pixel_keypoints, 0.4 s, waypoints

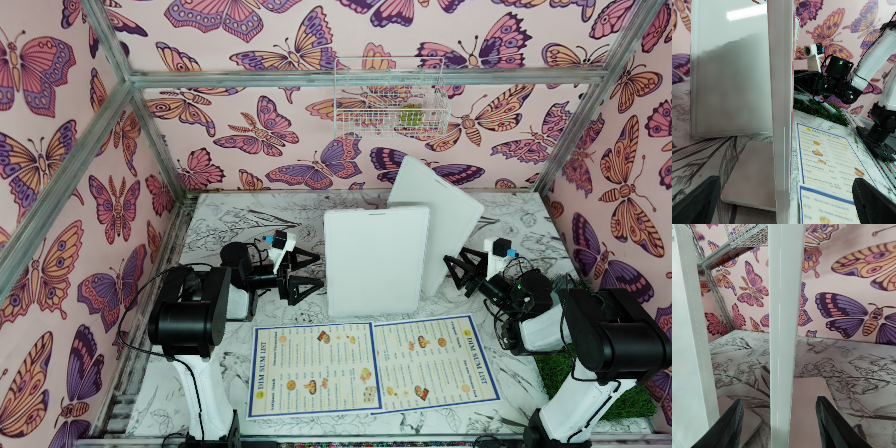R 281 75 890, -63 -61 49, 75 -32 57, 51. L -44 107 873, 99 -10 8, 12 53 -84, 90. Camera 888, 0 -64 -77

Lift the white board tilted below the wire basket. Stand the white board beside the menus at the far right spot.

R651593517603549523618535518 L449569510502590504499545504
